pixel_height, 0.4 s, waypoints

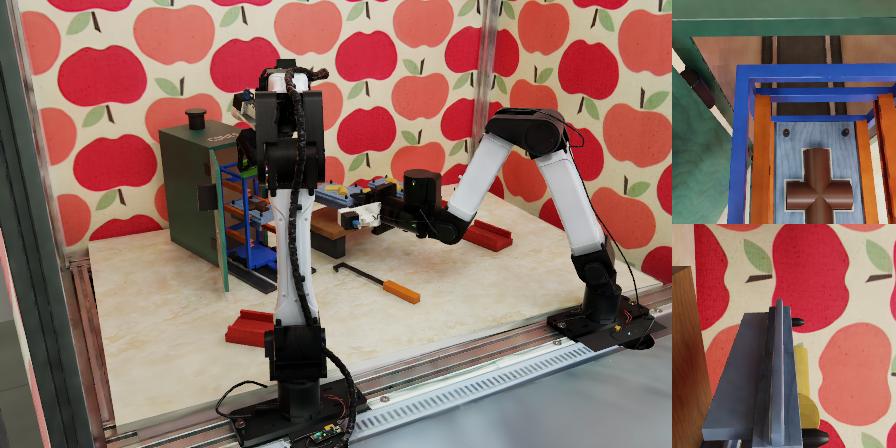R 45 491 1277, -70 2 71, -2 -100 0, 14. L -168 383 1192, -49 71 50, 71 0 70, 46. Camera 632, 0 40 92, 100 0 0

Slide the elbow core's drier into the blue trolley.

R365188186503502509486 L253164249500500499484
